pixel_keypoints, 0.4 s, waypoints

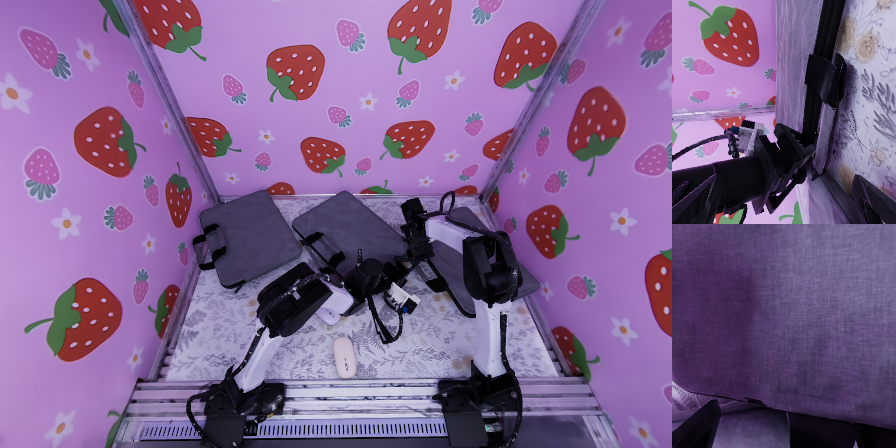R 290 76 1027, 19 31 93, 31 88 -36, 93. L 228 152 888, 87 -20 45, -19 71 68, 92. Camera 879, -1 -64 -77

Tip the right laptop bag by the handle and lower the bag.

R583516483573507487588554482 L541588500565588504580555496
